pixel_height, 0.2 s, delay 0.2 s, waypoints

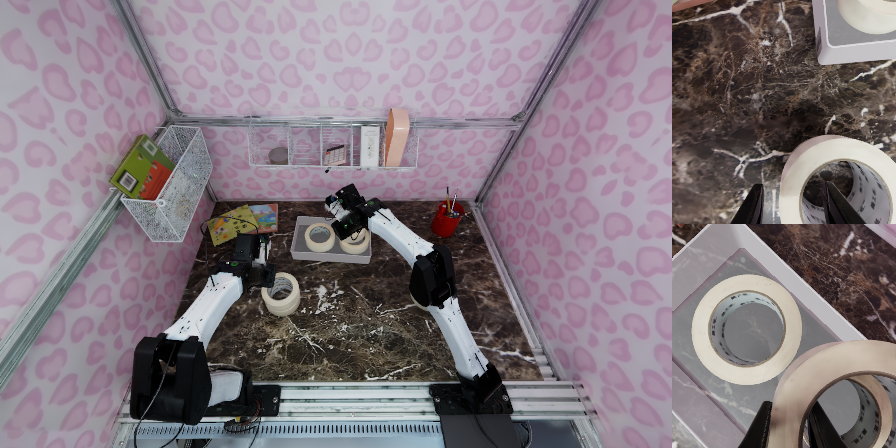R 16 783 619, -32 86 39, 77 0 63, 24. L -216 768 433, 6 87 49, 99 0 -12, 41. Camera 880, 0 77 64, 100 0 0

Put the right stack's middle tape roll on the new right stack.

R350226159500500500476 L273264132495485500506
